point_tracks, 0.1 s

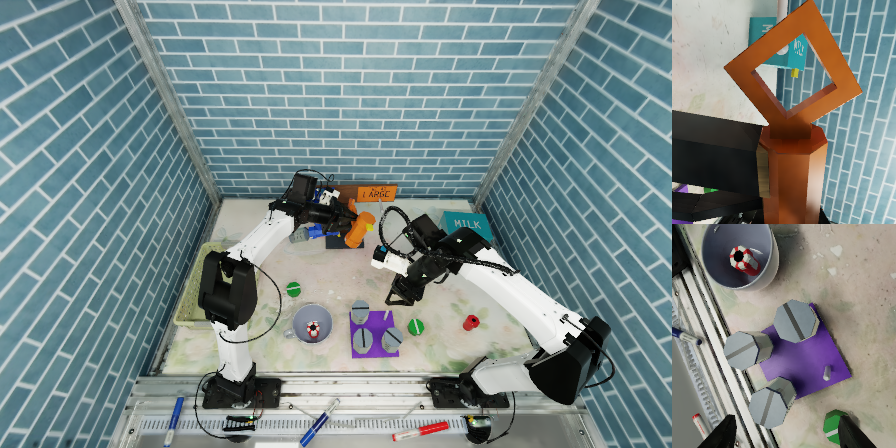R 147 178 716, -48 59 65, 42 -50 76, 61. L 56 -11 822, 92 16 36, 37 -65 -66, 23. Camera 883, 1 -64 -77
0: (424.3, 270.3, 0.638)
1: (388.3, 303.7, 0.685)
2: (396.4, 282.4, 0.747)
10: (316.7, 213.4, 0.779)
11: (357.8, 215.6, 0.808)
12: (351.8, 225.0, 0.836)

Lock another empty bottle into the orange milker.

0: (402.7, 269.8, 0.638)
1: (372.0, 302.8, 0.699)
2: (389.1, 279.6, 0.758)
10: (316.6, 213.5, 0.773)
11: (356.9, 218.9, 0.805)
12: (354.1, 223.4, 0.818)
